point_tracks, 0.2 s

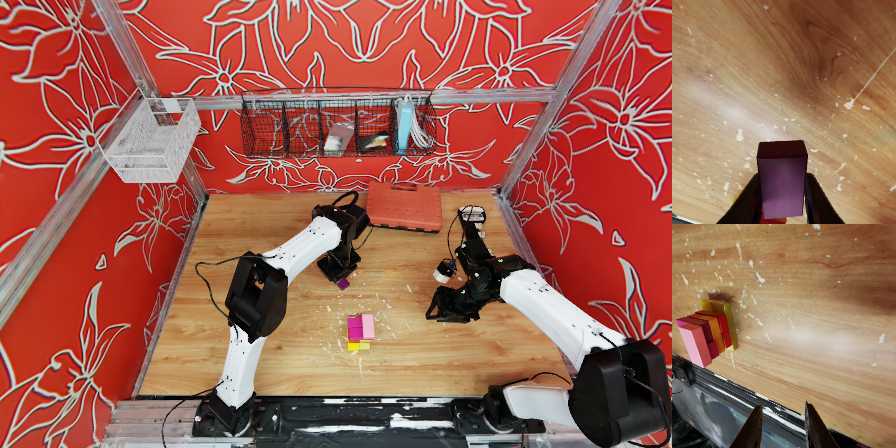R 248 232 778, -45 58 68, 90 28 34, 32. L 10 151 876, 3 64 77, 80 -48 37, 28. Camera 869, -2 -63 -78
0: (470.5, 296.2, 0.696)
1: (426.7, 314.5, 0.769)
2: (443.1, 318.4, 0.787)
10: (338.7, 253.6, 0.784)
11: (346.3, 273.0, 0.885)
12: (332.6, 282.2, 0.867)

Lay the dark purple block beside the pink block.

0: (470.4, 296.2, 0.696)
1: (426.7, 314.5, 0.769)
2: (443.1, 318.3, 0.787)
10: (341.2, 262.0, 0.736)
11: (348.3, 283.6, 0.833)
12: (336.7, 288.7, 0.825)
